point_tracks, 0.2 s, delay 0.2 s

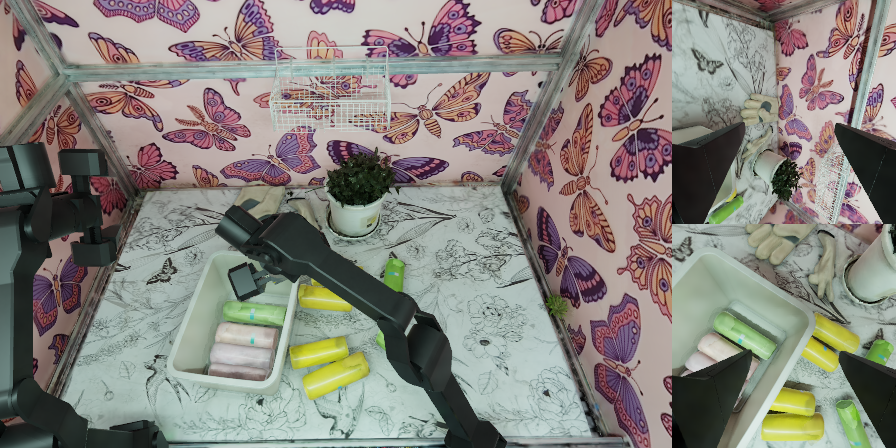R -103 92 782, -7 22 97, 91 -39 16, 81. L -393 -40 696, 1 -21 98, 1 -98 -21, 86. Camera 883, -1 -63 -77
0: (280.4, 262.7, 0.666)
1: (260.6, 280.8, 0.775)
2: (307.4, 260.0, 0.790)
10: (68.1, 214.3, 0.579)
11: (110.6, 171.4, 0.685)
12: (117.3, 230.5, 0.708)

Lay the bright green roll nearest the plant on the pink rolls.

0: (310.2, 250.7, 0.717)
1: (290.0, 269.8, 0.827)
2: (335.7, 256.2, 0.837)
10: (68.1, 214.2, 0.579)
11: (110.8, 171.4, 0.685)
12: (117.4, 230.4, 0.708)
